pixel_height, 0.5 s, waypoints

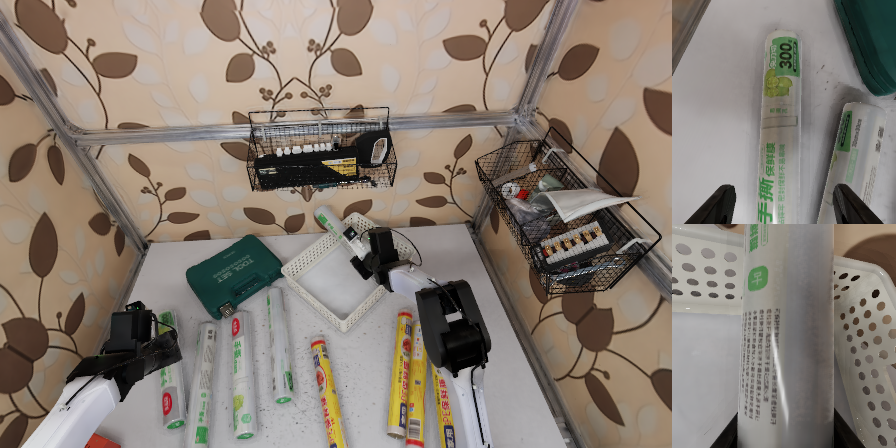R 57 812 658, -31 61 72, 75 -31 59, 47. L -422 751 336, -23 83 51, 91 0 41, 65. Camera 869, -2 72 70, 100 2 0

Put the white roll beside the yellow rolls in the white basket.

R360253067502500500511 L160351119500500500500
